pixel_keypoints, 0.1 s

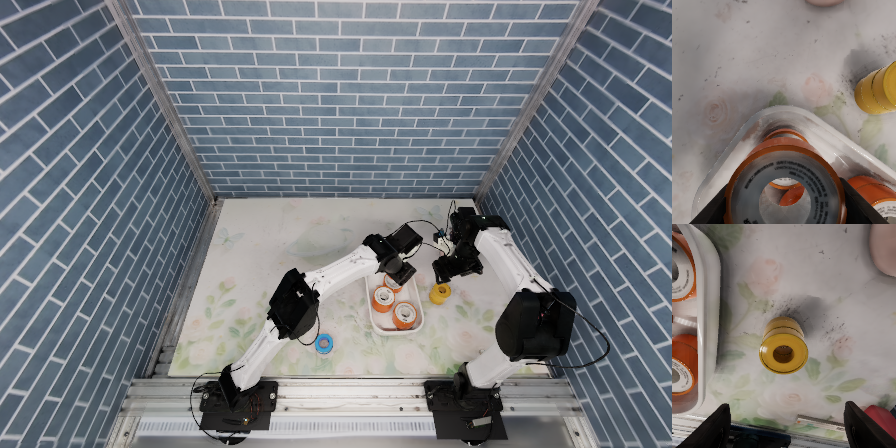R 350 161 853, 0 64 77, 95 -25 21, 77. L 198 144 901, 36 31 88, 65 60 -48, 70. Camera 901, 1 -63 -78

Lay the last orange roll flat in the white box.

R627546500601584501626573499 L553564527565581535554566513
